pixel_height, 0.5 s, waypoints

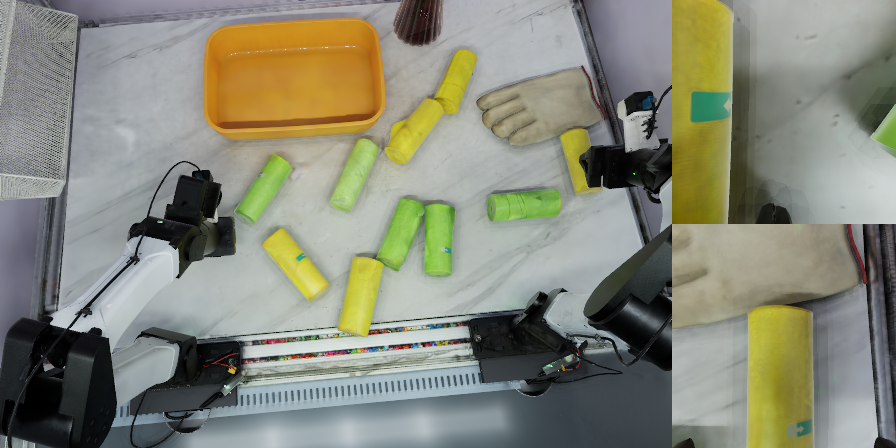R 472 806 373, -5 82 57, 100 0 10, 78. L -235 888 254, -1 95 30, 100 -1 6, 0. Camera 909, -1 95 30, 100 1 0

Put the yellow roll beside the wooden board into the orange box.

R586160043500499500500
